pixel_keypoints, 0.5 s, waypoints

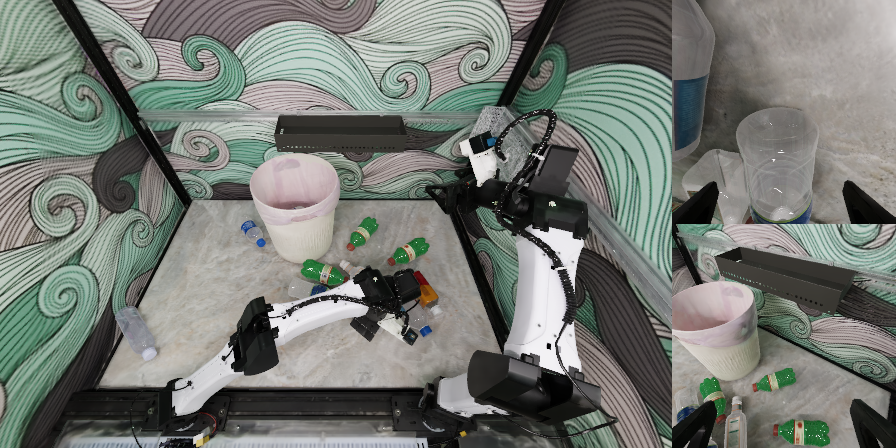R 246 -96 584, -53 -36 76, 82 -43 37, 94. L 111 260 740, 11 48 87, -63 71 -31, 93. Camera 801, 0 -65 -76

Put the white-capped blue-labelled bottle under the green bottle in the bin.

R662459501591451500625423501 L543633545527663547550613545
